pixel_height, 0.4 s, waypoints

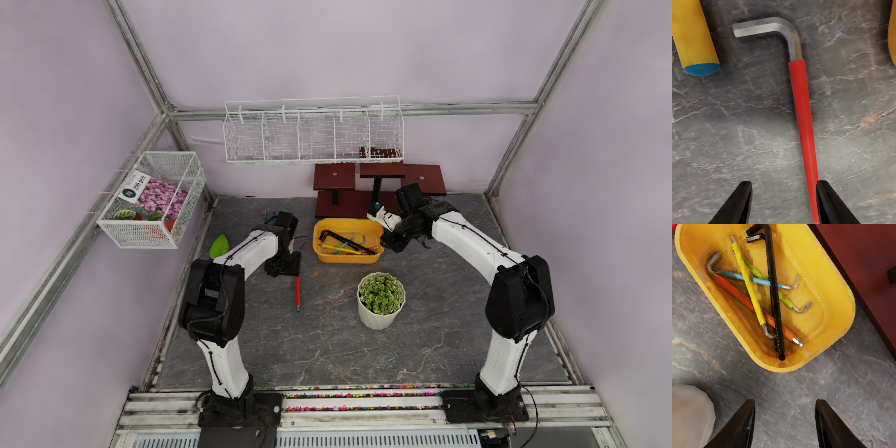R 150 728 532, -32 88 36, 61 -10 79, 44. L -164 821 473, 0 99 16, 100 0 -5, 49. Camera 884, -1 78 63, 100 1 0

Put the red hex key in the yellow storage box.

R415257146497514497501 L295272030495479500501
